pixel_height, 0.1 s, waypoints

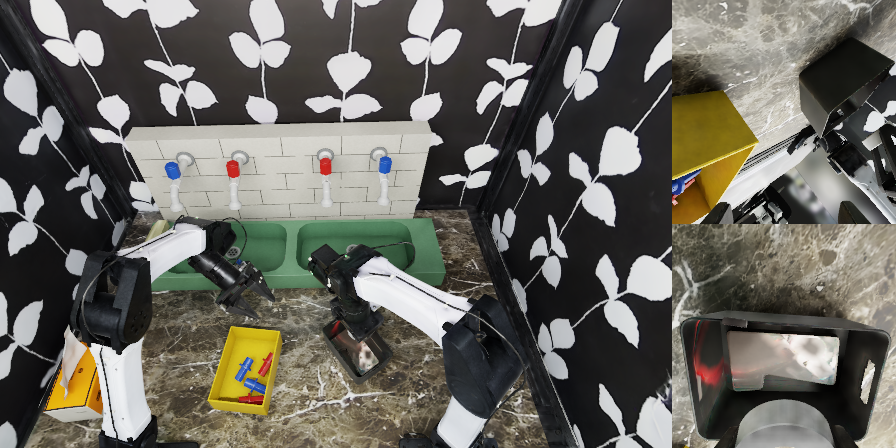R 53 759 377, 12 99 8, 60 -1 -80, 48. L -171 768 434, 71 62 -35, 71 -59 39, 56. Camera 889, 0 74 67, 100 0 0

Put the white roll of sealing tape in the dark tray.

R358333100500499500455 L262305122500500501501
